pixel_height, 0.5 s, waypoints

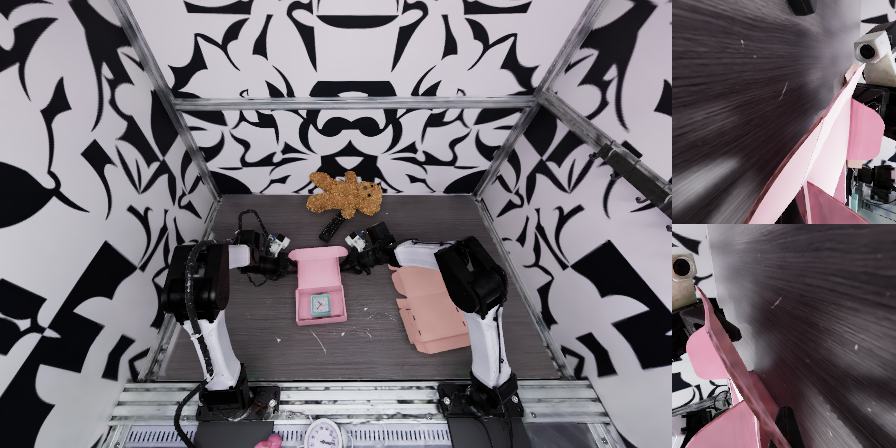R 17 769 418, -84 54 -5, 54 84 8, 0. L -122 771 417, 84 52 16, 54 -83 -11, 0. Camera 802, 0 78 62, 100 0 0

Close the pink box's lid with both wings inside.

R337267061491499525500 L301269066495505472500
